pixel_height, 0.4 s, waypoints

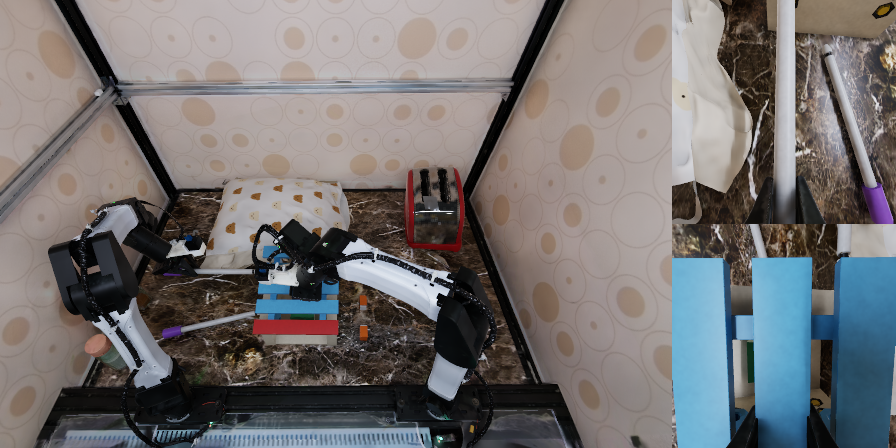R -90 686 375, -34 92 19, 1 -20 98, 32. L -397 756 465, 56 82 -6, 0 -8 -100, 14. Camera 866, 0 76 64, 100 0 0

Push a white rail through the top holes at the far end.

R299287180500500500490 L198271114497500499486
